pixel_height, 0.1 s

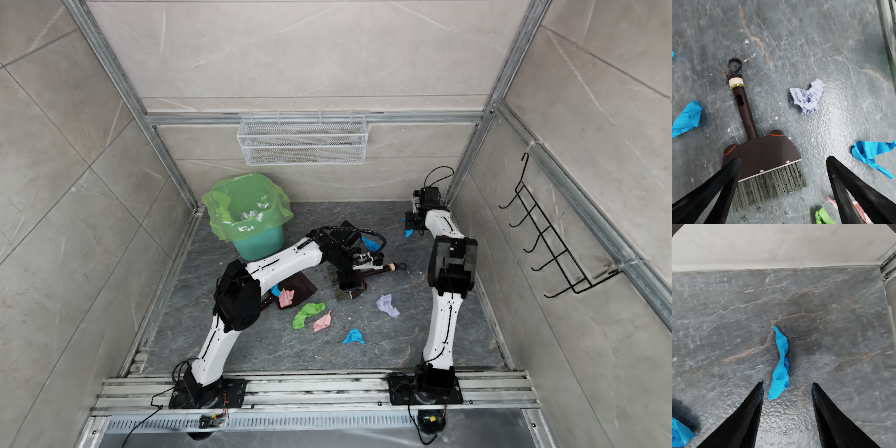R 318 833 698, 2 84 55, 100 -2 -1, 48. L 80 789 432, 52 85 -1, -4 2 -100, 91. Camera 902, 0 77 64, 100 0 0

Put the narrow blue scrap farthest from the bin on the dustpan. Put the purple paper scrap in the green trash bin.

R412223066500497502501 L369285093498517499501
